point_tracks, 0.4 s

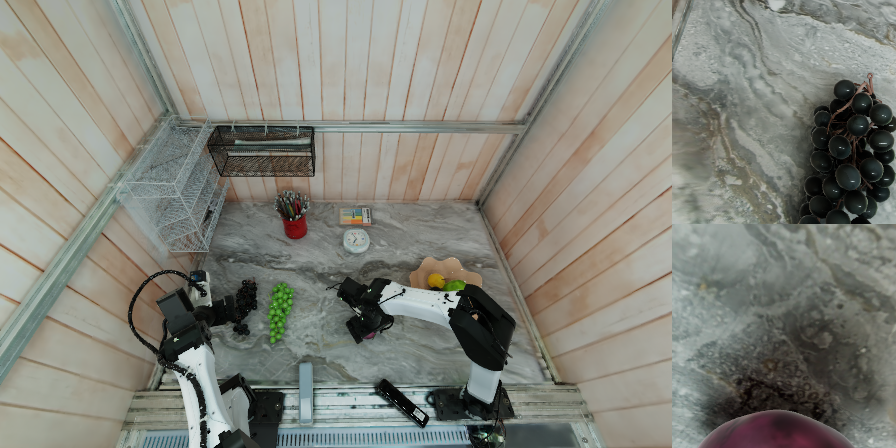R 98 328 872, 0 63 78, 86 -39 32, 82. L -344 223 794, -12 -10 99, 98 -15 11, 91. Camera 910, 0 -63 -78
0: (371.4, 315.2, 0.778)
1: (353.7, 338.2, 0.856)
2: (380.9, 321.4, 0.888)
10: (199.4, 321.7, 0.676)
11: (234.6, 299.4, 0.800)
12: (194.0, 306.4, 0.788)

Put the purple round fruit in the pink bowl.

0: (371.3, 315.2, 0.779)
1: (361.9, 333.2, 0.866)
2: (373.2, 326.2, 0.879)
10: (199.5, 321.8, 0.676)
11: (234.6, 299.4, 0.800)
12: (194.0, 306.5, 0.788)
